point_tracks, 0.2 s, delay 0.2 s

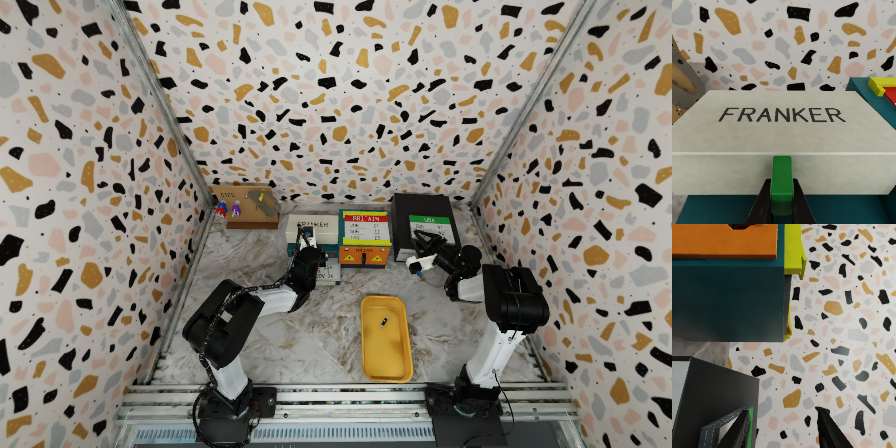R 270 45 940, -66 -59 47, 2 -63 -77, 46. L -81 59 927, 2 -58 82, 100 1 -2, 12. Camera 905, 2 -63 -78
0: (445.8, 260.5, 0.884)
1: (413.6, 243.1, 0.966)
2: (418.3, 231.4, 0.914)
10: (308.0, 267.0, 0.830)
11: (316.4, 241.7, 0.927)
12: (306.7, 241.6, 0.928)

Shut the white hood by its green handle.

0: (445.9, 260.5, 0.884)
1: (413.7, 243.1, 0.966)
2: (418.3, 231.5, 0.915)
10: (308.2, 275.3, 0.850)
11: (316.0, 246.4, 0.938)
12: (307.5, 246.2, 0.939)
